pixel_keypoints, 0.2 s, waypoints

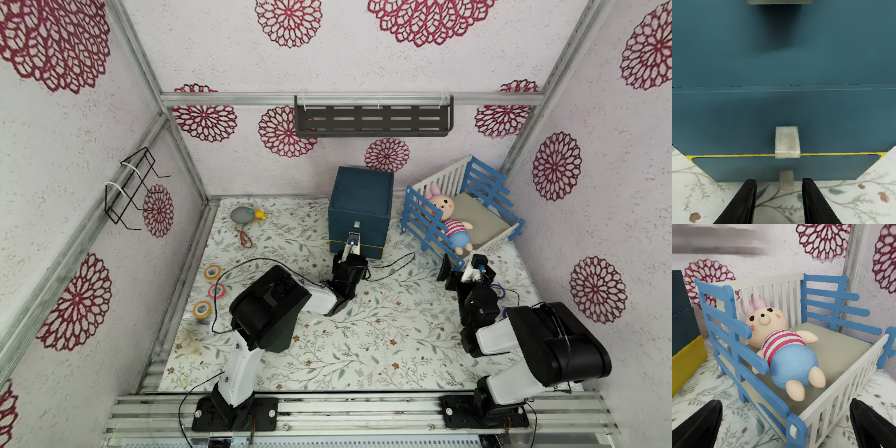R 368 105 874, 14 -74 66, 99 12 -8, 94. L 55 89 968, 17 -50 85, 98 16 -10, 34. Camera 882, 0 -64 -77

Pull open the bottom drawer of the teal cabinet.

R632609500606550500646557500 L512590527526556524507552524
